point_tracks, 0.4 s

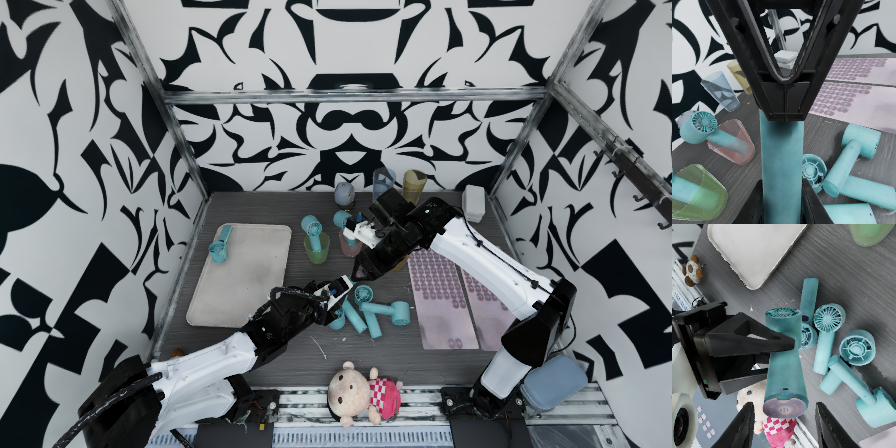R 60 119 725, -53 58 62, 62 -24 75, 41. L 18 161 770, 71 -34 62, 58 78 -23, 22. Camera 887, 0 -62 -78
0: (393.8, 247.1, 0.650)
1: (353.9, 278.4, 0.702)
2: (368.1, 269.2, 0.747)
10: (306.8, 312.1, 0.696)
11: (348.0, 294.3, 0.765)
12: (338.3, 280.5, 0.775)

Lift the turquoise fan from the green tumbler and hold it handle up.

0: (394.6, 236.7, 0.647)
1: (353.4, 265.2, 0.706)
2: (368.6, 257.0, 0.749)
10: (300.2, 312.4, 0.700)
11: (338.7, 295.0, 0.779)
12: (331.6, 285.2, 0.787)
